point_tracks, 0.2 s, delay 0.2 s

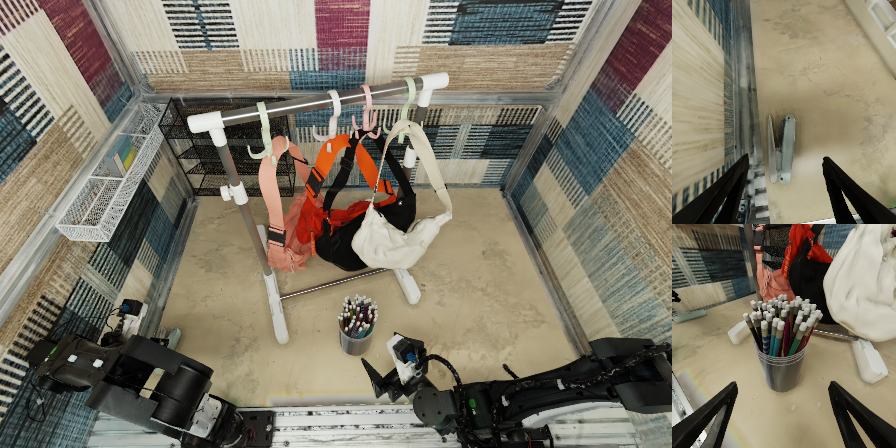R 104 282 738, -56 -45 69, 81 -46 36, 92. L -444 279 784, 10 2 99, 99 9 -10, 75. Camera 881, -1 -62 -78
0: (422.6, 393.6, 0.655)
1: (362.9, 365.7, 0.718)
2: (401.1, 335.6, 0.758)
10: (109.6, 361.0, 0.665)
11: (168.0, 343.9, 0.779)
12: (130.5, 339.0, 0.789)

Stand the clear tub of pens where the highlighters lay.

0: (408.6, 380.7, 0.678)
1: (352.2, 354.8, 0.741)
2: (389.7, 326.1, 0.781)
10: (120.2, 349.7, 0.702)
11: (172.0, 342.5, 0.815)
12: (138.9, 338.3, 0.824)
